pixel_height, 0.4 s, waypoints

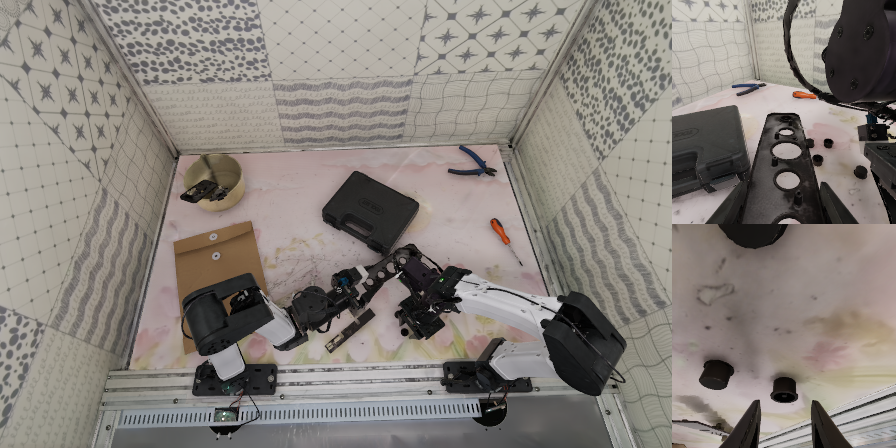R 161 943 248, -26 95 -15, 58 3 -82, 35. L 68 849 347, 82 8 57, 57 5 -82, 49. Camera 977, -2 86 51, 100 2 0

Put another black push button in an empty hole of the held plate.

R407329021497500497501 L372278128500501499476
